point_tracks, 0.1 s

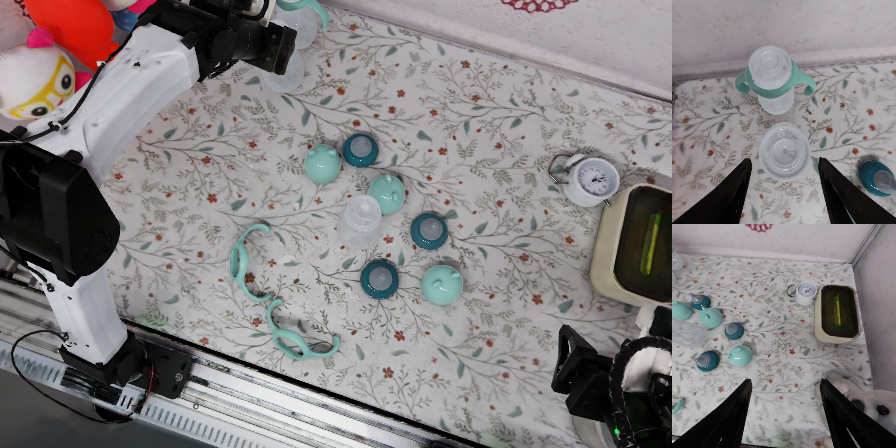R 314 143 515, 15 -49 86, 97 22 -4, 71. L -107 -301 705, 24 -36 90, 91 41 -8, 69. Camera 762, 1 -23 -97
0: (645.4, 434.9, 0.412)
1: (560.1, 335.0, 0.517)
2: (636.5, 352.6, 0.513)
10: (237.3, 37.5, 0.597)
11: (294.8, 50.3, 0.701)
12: (246.3, 29.9, 0.709)

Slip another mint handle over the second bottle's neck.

0: (645.4, 435.0, 0.412)
1: (559.9, 334.9, 0.517)
2: (636.8, 352.7, 0.513)
10: (221.3, 55.3, 0.545)
11: (284.8, 77.6, 0.654)
12: (237.6, 43.7, 0.657)
